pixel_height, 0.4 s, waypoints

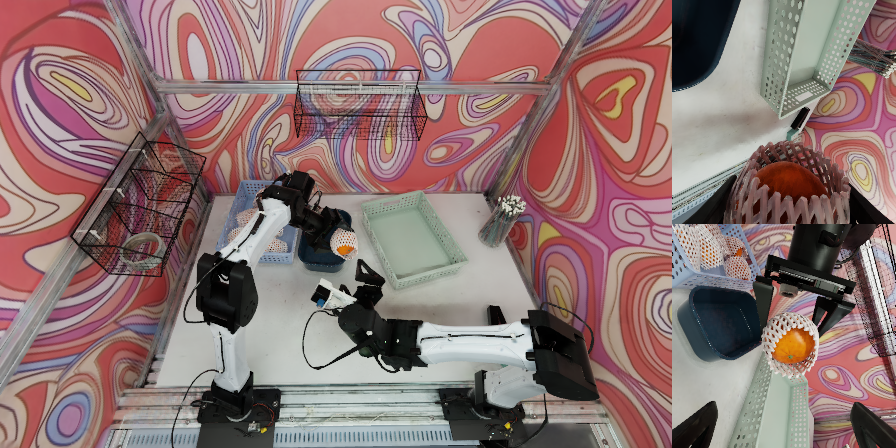R 39 659 371, -17 18 97, 44 -86 24, 91. L 16 676 499, 76 65 -3, 61 -69 39, 69. Camera 885, 0 77 63, 100 0 0

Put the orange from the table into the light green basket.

R350262219497497503500 L342240202498500500490
